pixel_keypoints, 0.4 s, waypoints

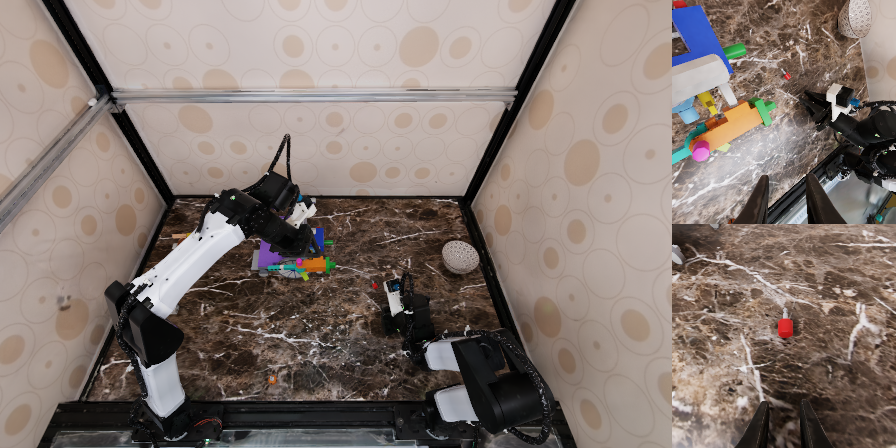R 149 242 925, -29 -18 94, 94 -26 24, 23. L -58 70 761, 56 45 69, 79 -6 -60, 27. Camera 888, 1 -64 -77

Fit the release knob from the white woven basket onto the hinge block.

R568638514542607509553601506 L442511500483543500469543500
